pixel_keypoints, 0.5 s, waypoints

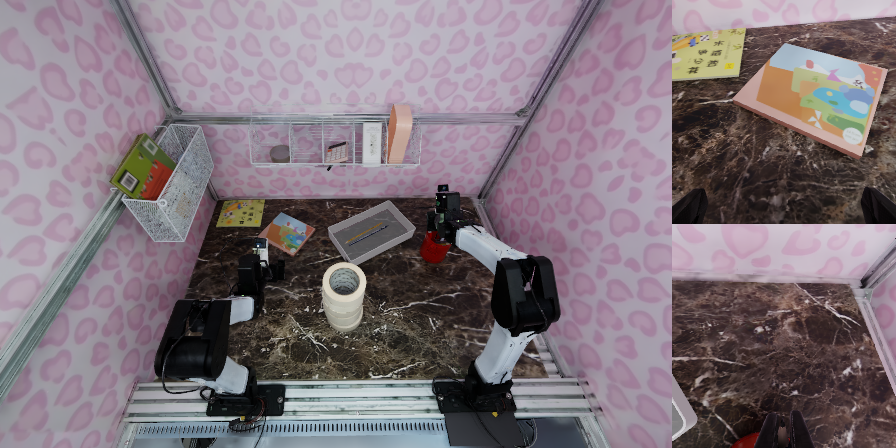R 364 -24 970, 26 -18 95, 96 -2 -26, 7. L -232 116 942, 0 -40 92, 100 5 2, 92. Camera 879, -1 -63 -78

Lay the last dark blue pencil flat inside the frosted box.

R608494492602484491607483494 L422582500
